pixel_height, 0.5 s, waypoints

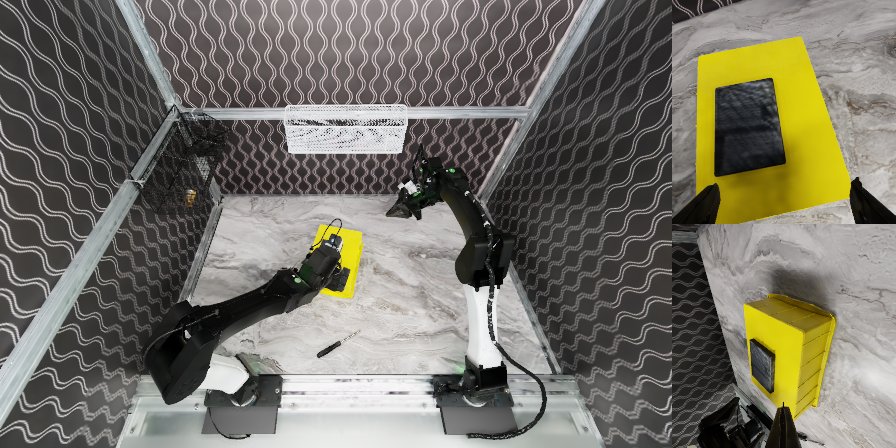R 175 700 609, -73 68 10, 67 73 -12, 0. L -16 740 431, 27 68 68, 91 5 -41, 85. Camera 889, 0 78 63, 100 0 0

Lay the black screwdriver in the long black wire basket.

R390214189500500500501 L322334090484554508499
